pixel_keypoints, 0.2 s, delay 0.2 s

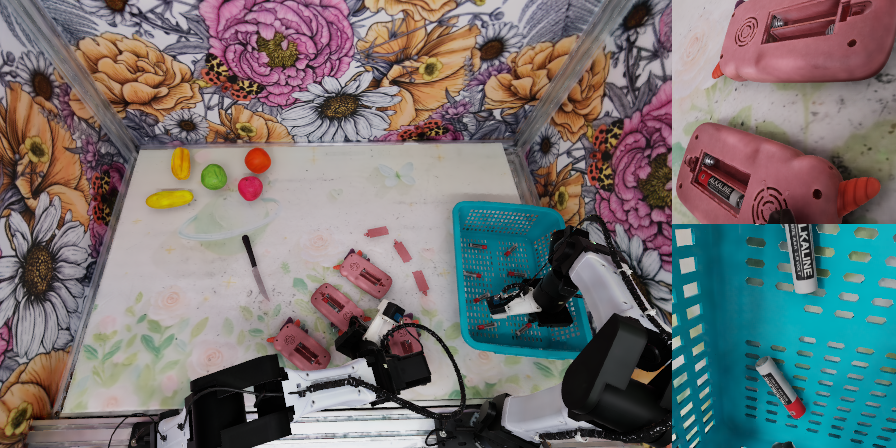R 429 207 784, 7 64 77, -1 -77 64, 0. L 42 217 802, -16 -41 90, 75 54 38, 0. Camera 843, 1 -48 -88

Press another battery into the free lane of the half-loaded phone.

R716603498697650496694638496 L530706516520652516513646517
